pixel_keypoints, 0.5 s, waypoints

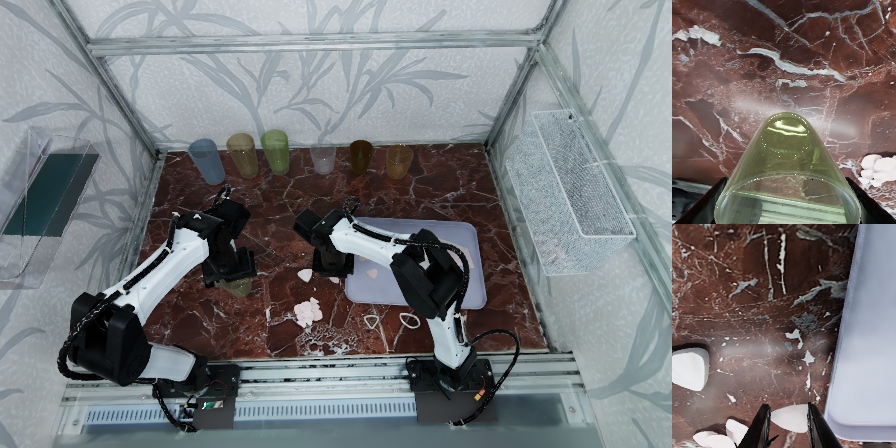R -5 136 986, 2 52 86, 100 4 -4, 26. L -248 136 905, 1 52 85, 96 -25 14, 72. Camera 963, -1 -51 -86

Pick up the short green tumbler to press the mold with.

R465531515464560515477565512 L375535511404563507376573512
